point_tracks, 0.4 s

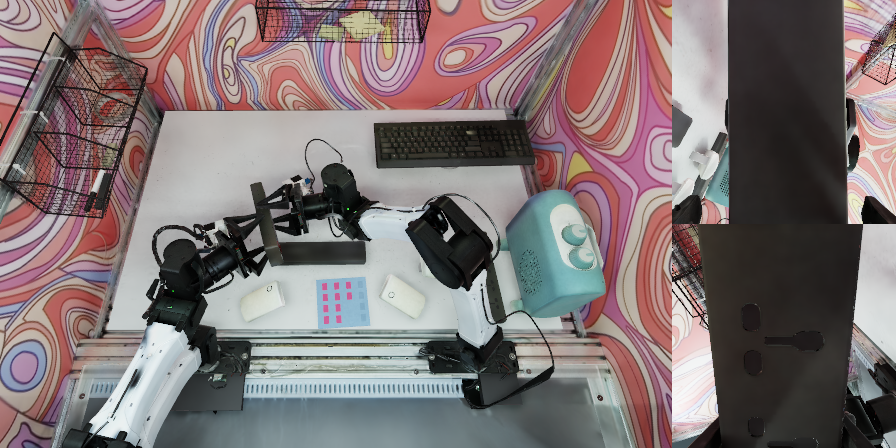R -157 -21 872, -99 17 2, 14 74 66, 56. L -155 19 835, 71 -54 45, -13 -73 -67, 88. Camera 945, -1 -46 -89
0: (318.7, 205.8, 0.869)
1: (261.5, 201.5, 0.847)
2: (270.3, 227.2, 0.897)
10: (216.4, 265.9, 0.781)
11: (257.3, 214.4, 0.799)
12: (269.9, 250.2, 0.871)

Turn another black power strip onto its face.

0: (318.7, 205.7, 0.869)
1: (264.0, 208.8, 0.860)
2: (268.0, 220.4, 0.883)
10: (215.9, 265.4, 0.779)
11: (256.5, 213.3, 0.796)
12: (269.6, 249.1, 0.869)
